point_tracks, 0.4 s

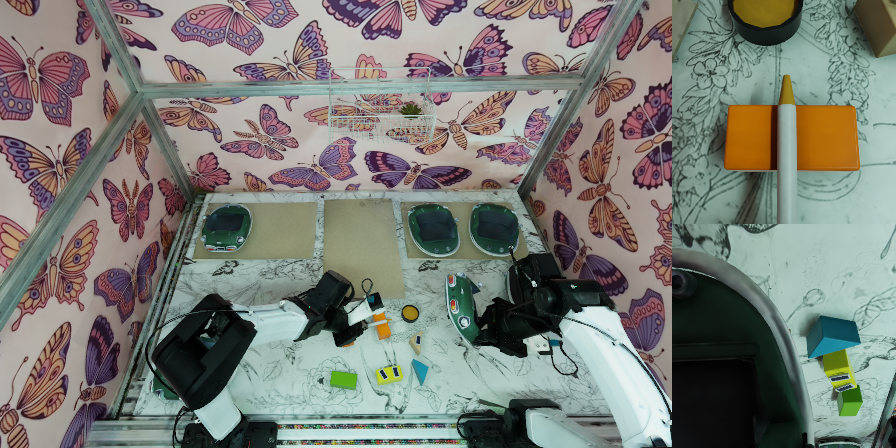R 302 240 738, -42 50 76, -21 76 -62, 20. L 69 258 879, 66 34 67, 25 74 -62, 7. Camera 883, -2 -63 -77
0: (525.5, 320.9, 0.647)
1: (478.1, 328.4, 0.750)
2: (478.8, 346.3, 0.726)
10: (331.6, 318.6, 0.798)
11: (364.8, 331.2, 0.870)
12: (361.6, 321.3, 0.887)

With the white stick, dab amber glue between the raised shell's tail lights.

0: (525.5, 320.9, 0.647)
1: (478.3, 332.7, 0.744)
2: (478.7, 341.8, 0.732)
10: (338.9, 313.6, 0.775)
11: (368.1, 326.9, 0.855)
12: (365.2, 319.7, 0.867)
